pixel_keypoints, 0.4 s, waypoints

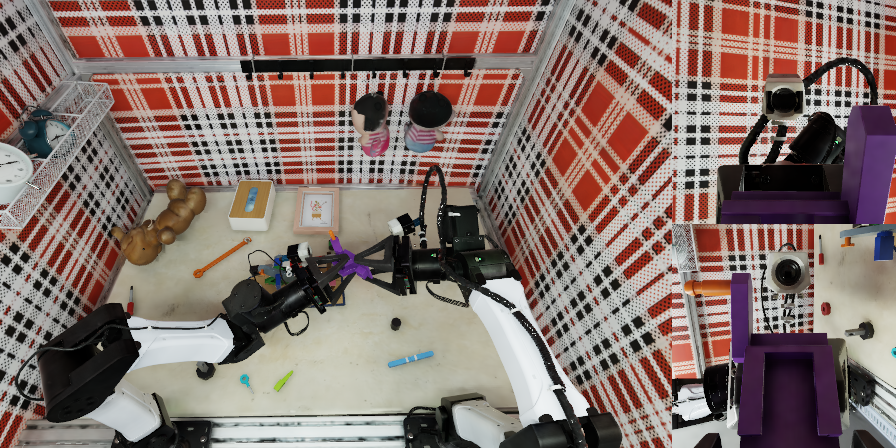R 55 83 666, -95 9 31, 29 63 72, 58. L 19 82 683, 86 -51 8, -31 -63 -71, 40. Camera 879, -1 -64 -77

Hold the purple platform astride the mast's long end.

R595559500523545499534582505 L456612500508559521511568479
